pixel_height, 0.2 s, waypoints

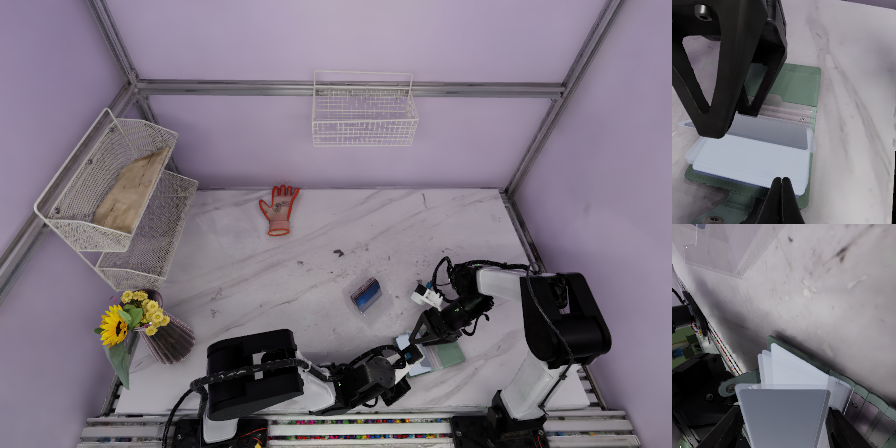R 218 852 315, -70 64 -30, 62 76 17, 55. L 178 858 251, 75 52 41, 47 1 -88, 0. Camera 889, 1 78 63, 100 -1 0

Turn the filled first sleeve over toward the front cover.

R418337041503500506497 L416362038502500494500
